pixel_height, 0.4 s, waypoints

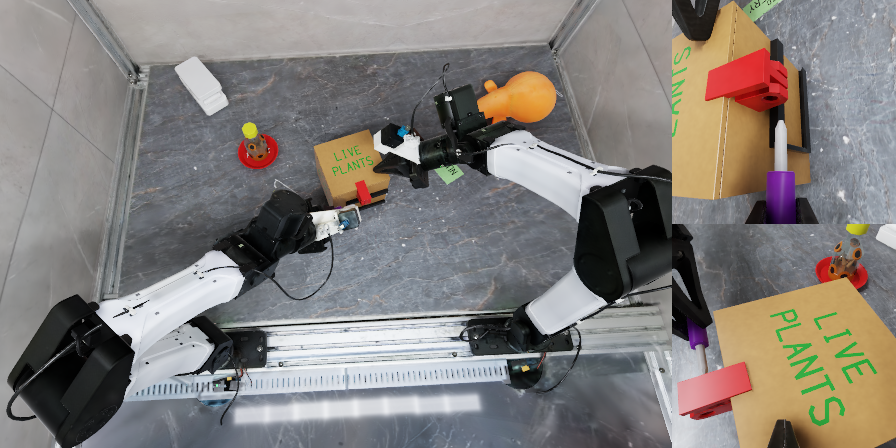R 79 668 356, -84 54 2, 1 -1 100, 0. L -24 700 272, 54 63 56, 28 49 -83, 14. Camera 804, -1 94 34, 100 2 0

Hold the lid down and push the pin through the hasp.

R381172128498501496500 L332212111500500498486
